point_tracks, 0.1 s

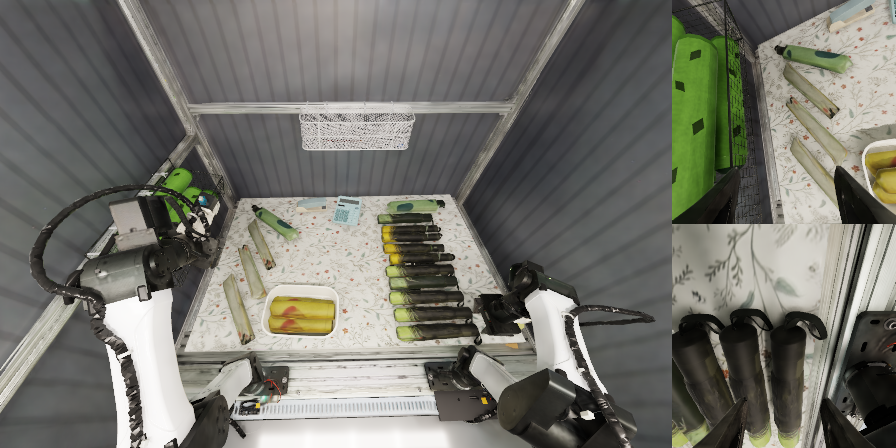R 432 291 646, -6 63 78, 1 78 -63, 51. L -313 39 525, -14 -10 99, 93 34 16, 63. Camera 795, -1 -63 -77
0: (508.5, 308.7, 0.553)
1: (476.1, 309.6, 0.668)
2: (486.5, 334.8, 0.624)
10: (178.4, 251.2, 0.407)
11: (224.3, 245.8, 0.532)
12: (189.1, 234.6, 0.519)

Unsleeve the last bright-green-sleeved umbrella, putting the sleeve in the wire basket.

0: (509.4, 308.7, 0.549)
1: (476.8, 310.1, 0.663)
2: (487.4, 335.4, 0.619)
10: (181.0, 253.6, 0.410)
11: (226.0, 249.2, 0.535)
12: (191.3, 238.5, 0.522)
